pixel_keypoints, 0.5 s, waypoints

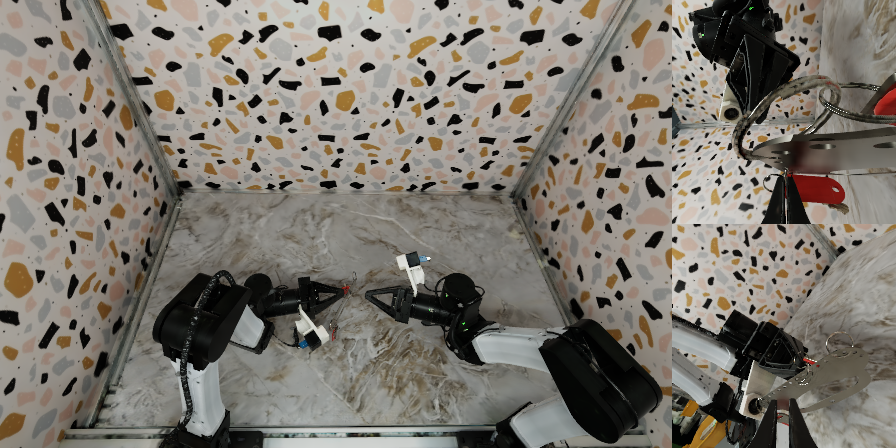R 79 158 793, -96 -17 24, 24 3 97, 9. L 6 161 826, 99 -13 10, 0 59 81, 2. Camera 875, 2 -64 -77

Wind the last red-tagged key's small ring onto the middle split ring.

R598635452541635498547620497 L455619498508619482508615489
